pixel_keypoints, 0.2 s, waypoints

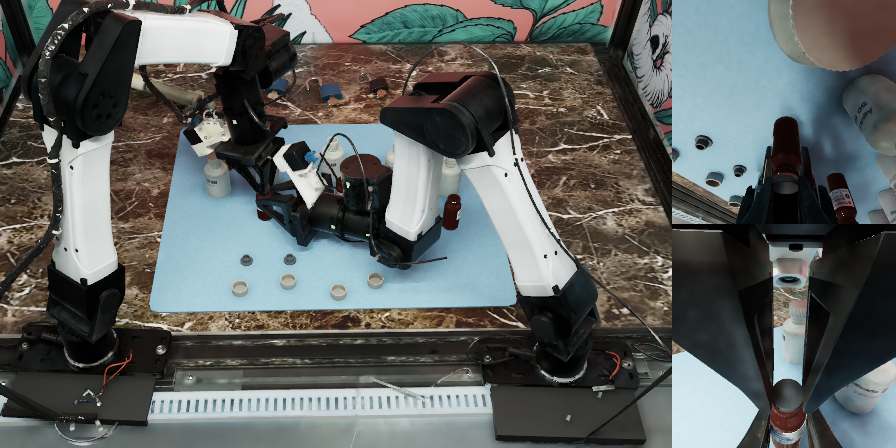R -104 -38 1175, -88 -21 42, 45 -64 63, 25. L -108 -62 1153, 15 75 65, 45 -63 63, 17. Camera 862, 0 -69 -72

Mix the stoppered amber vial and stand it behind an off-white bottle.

R502486500429468507436456493 L411341502438425506420457497
